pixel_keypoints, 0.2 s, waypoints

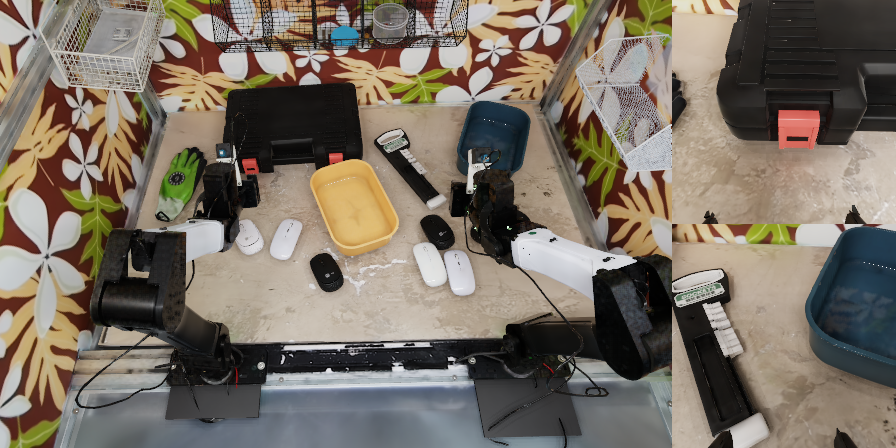R 290 -89 912, 0 -51 86, 100 -4 -3, 50. L -231 -105 962, -6 -50 86, 100 -8 2, 56. Camera 869, -2 -52 -86

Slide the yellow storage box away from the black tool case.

R630467492596450502623446508 L397447518421433528393436529
